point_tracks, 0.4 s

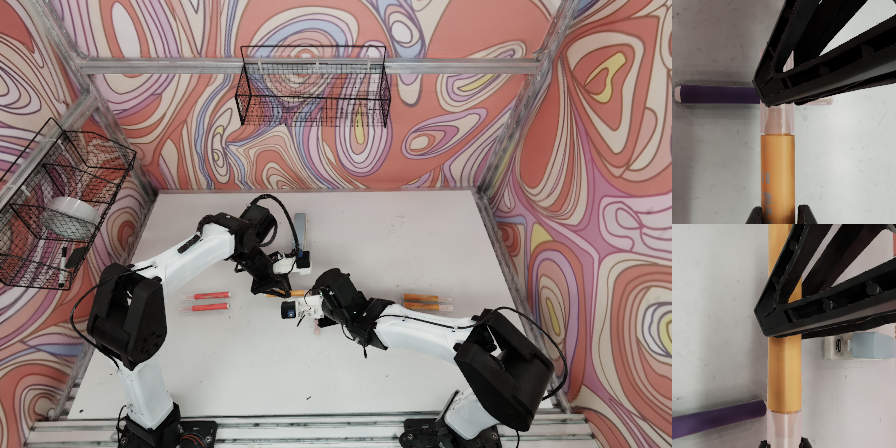R -54 172 856, -50 -7 86, -2 -100 -9, 14. L -121 167 859, 50 66 56, 1 64 -76, 15. Camera 878, 0 -63 -77
0: (338.8, 307.4, 0.753)
1: (314.2, 300.9, 0.858)
2: (313.9, 287.1, 0.855)
10: (256.2, 262.6, 0.791)
11: (286.1, 297.5, 0.845)
12: (287.4, 286.2, 0.872)

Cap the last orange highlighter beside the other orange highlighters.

0: (338.2, 307.7, 0.751)
1: (312.5, 298.3, 0.854)
2: (312.3, 290.3, 0.852)
10: (257.0, 262.5, 0.791)
11: (287.3, 299.8, 0.838)
12: (289.3, 283.5, 0.877)
